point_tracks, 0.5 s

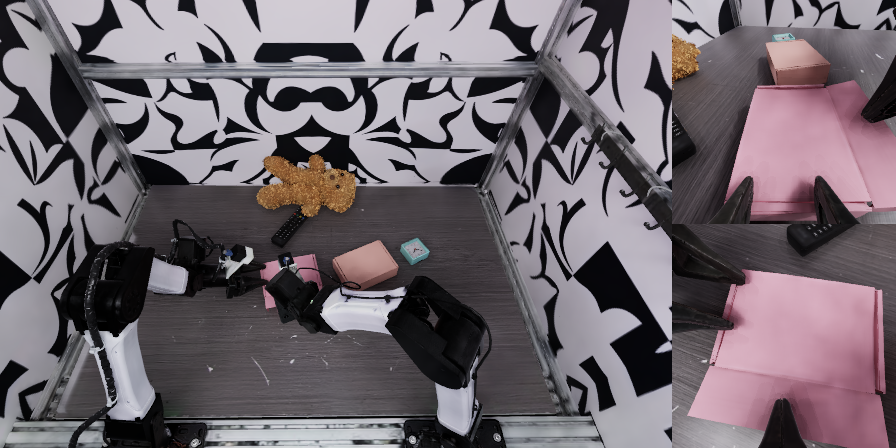R -107 178 897, -29 1 96, 91 -29 28, 0. L -195 133 949, 91 3 40, 23 78 -59, 45. Camera 878, 1 -63 -78
0: (302.3, 305.5, 0.783)
1: (288.9, 297.1, 0.895)
2: (296.5, 294.3, 0.900)
10: (213.8, 275.7, 0.901)
11: (263.3, 285.4, 0.930)
12: (260.5, 264.1, 0.968)

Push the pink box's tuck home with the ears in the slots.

0: (303.5, 312.0, 0.800)
1: (291.9, 303.8, 0.913)
2: (299.4, 300.9, 0.918)
10: (214.0, 279.1, 0.906)
11: (263.1, 289.3, 0.934)
12: (260.6, 268.5, 0.975)
